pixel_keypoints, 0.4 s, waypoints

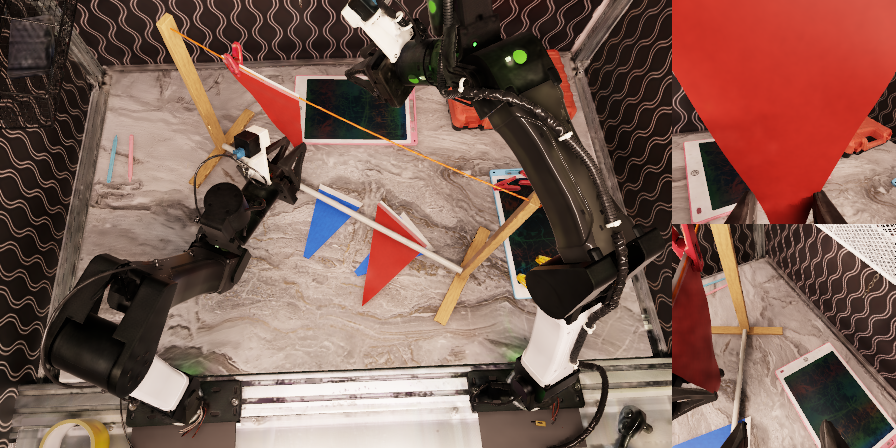R 37 -232 654, -68 -22 70, 52 -81 25, 41. L -75 -134 783, 51 -80 31, 83 36 -42, 34. Camera 866, -1 -37 -93

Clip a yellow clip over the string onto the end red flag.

R632274501555314518576264518 L413461503463388505441376501
